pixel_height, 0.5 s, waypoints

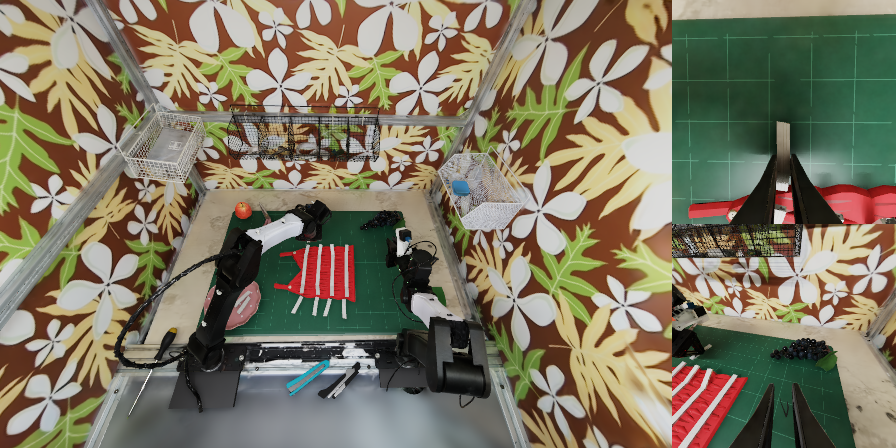R 214 724 468, -25 21 94, 97 0 26, 20. L -92 846 567, -5 91 41, 100 4 3, 12. Camera 880, 2 80 60, 100 -2 0

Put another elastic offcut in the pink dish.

R391241156500500500499 L267258091505501497488
